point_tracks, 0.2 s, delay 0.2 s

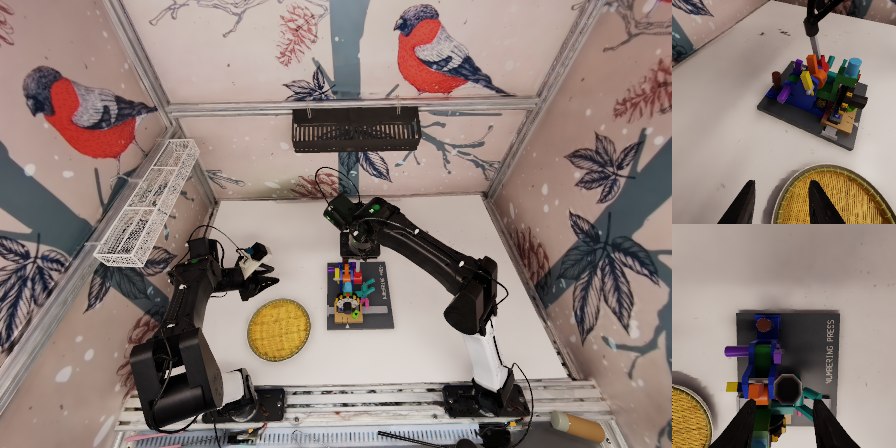R 62 80 821, 1 34 94, 100 -1 0, 37. L -174 141 795, 77 3 64, 46 67 -58, 36. Camera 883, -1 -64 -77
0: (361.2, 240.2, 0.708)
1: (347.9, 252.3, 0.821)
2: (368.0, 252.1, 0.821)
10: (228.1, 279.5, 0.718)
11: (275.7, 283.6, 0.779)
12: (268.9, 267.7, 0.811)

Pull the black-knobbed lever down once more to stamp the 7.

0: (360.5, 242.3, 0.727)
1: (347.7, 254.1, 0.839)
2: (367.1, 253.8, 0.839)
10: (228.2, 279.5, 0.718)
11: (275.7, 283.5, 0.779)
12: (268.9, 267.7, 0.811)
